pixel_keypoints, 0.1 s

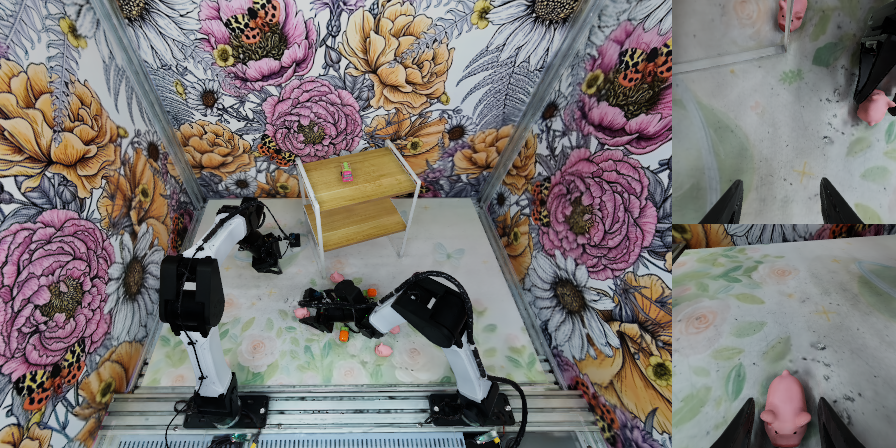R -93 270 911, -89 15 43, 19 -74 64, 48. L -176 121 917, 38 57 73, 13 75 -65, 51. Camera 893, 1 -64 -77

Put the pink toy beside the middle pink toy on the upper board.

R503631502466644506470618499 L420529500443576497443543503
